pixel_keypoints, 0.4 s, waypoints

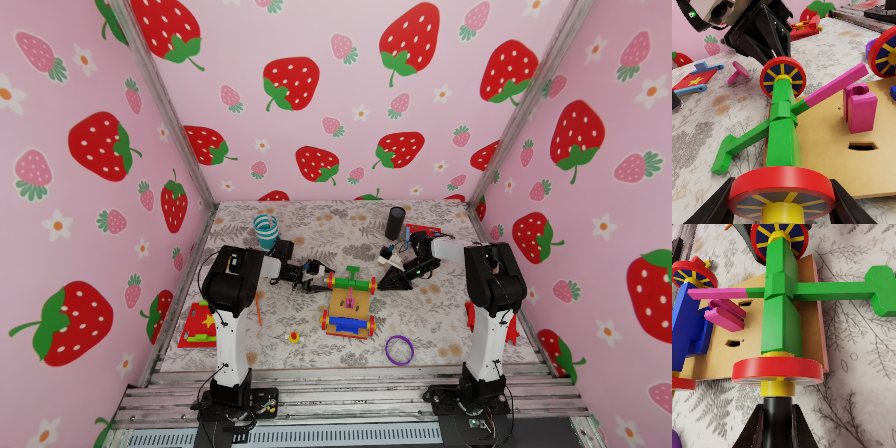R 156 205 910, -80 52 29, 10 -36 93, 19. L -22 191 923, 96 22 17, -13 89 -44, 59. Camera 863, 1 -67 -74

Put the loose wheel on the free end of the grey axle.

R578566500547595511547590491 L459574499491608492496561506
